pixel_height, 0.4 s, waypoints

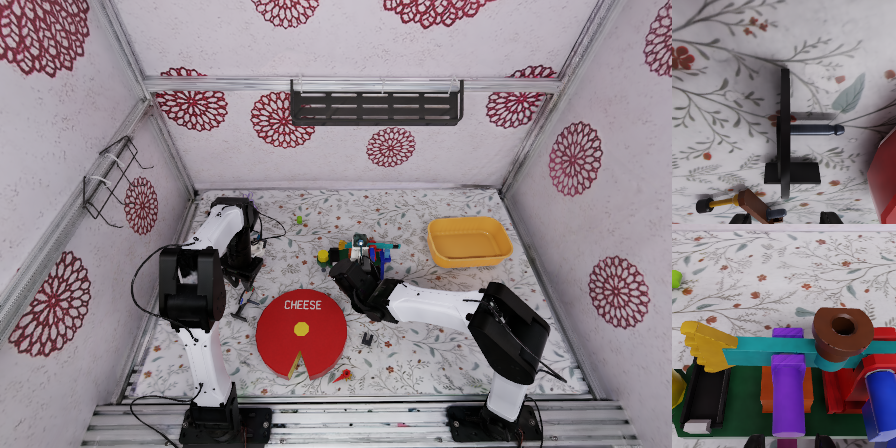R 60 764 493, -2 51 86, 100 0 2, 23. L -251 799 445, -10 96 -27, 94 0 -34, 32. Camera 885, 0 77 64, 100 0 0

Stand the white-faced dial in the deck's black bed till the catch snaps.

R355261108500499500525 L243291065500500500501
